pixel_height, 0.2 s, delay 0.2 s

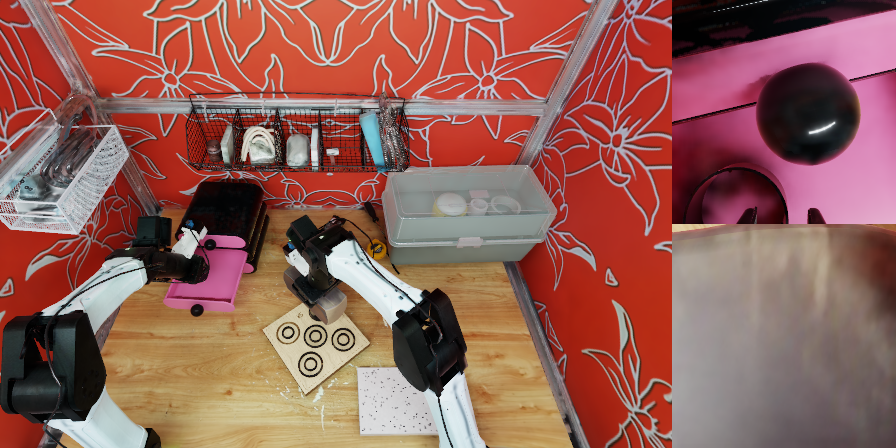R -51 754 438, -14 98 16, 72 -1 70, 65. L -356 756 513, 18 83 52, 95 -1 -31, 23. Camera 877, 0 75 66, 100 1 0

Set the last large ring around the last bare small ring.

R317292123500500500459 L202270109499500500498
